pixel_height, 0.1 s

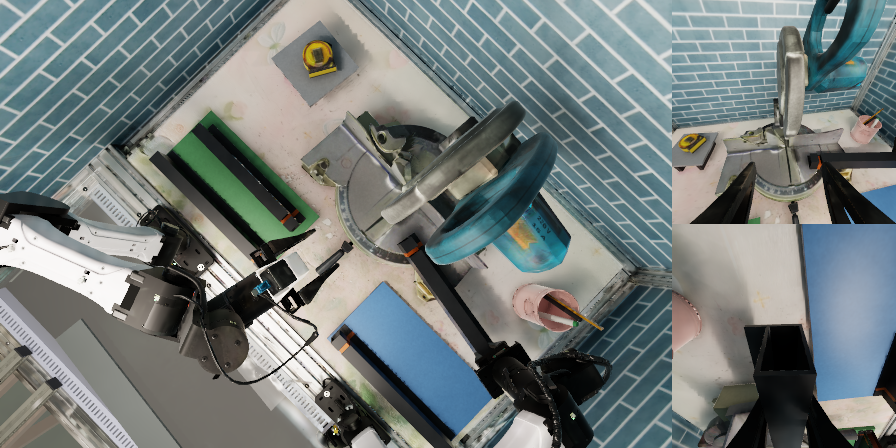R 316 776 -238, -5 99 9, -82 1 -57, 30. L -26 534 -17, 81 22 54, 56 -2 -83, 59. Camera 909, 0 100 5, 100 0 0

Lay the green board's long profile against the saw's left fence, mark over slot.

R478392140504480505470 L286237314481507514499
